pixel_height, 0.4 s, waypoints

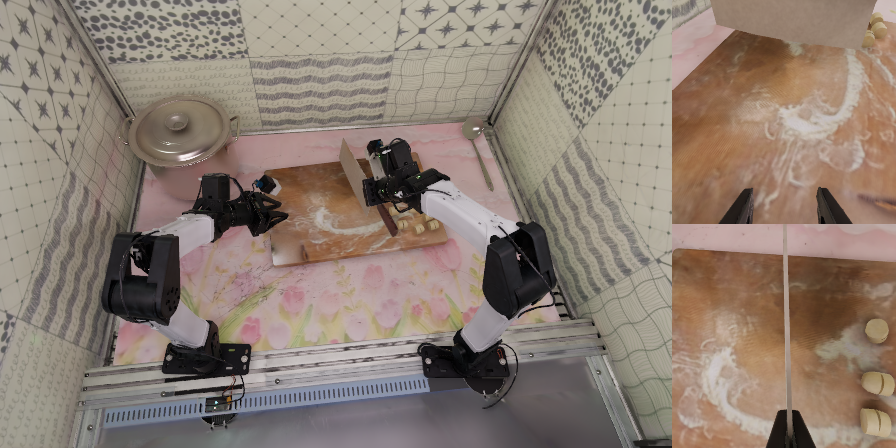R 103 793 573, -34 78 53, 92 14 37, 3. L -129 839 535, 77 48 41, 49 -4 -87, 39. Camera 944, 2 86 51, 100 -2 0

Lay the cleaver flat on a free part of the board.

R339198125469471546497 L280211105500500500501
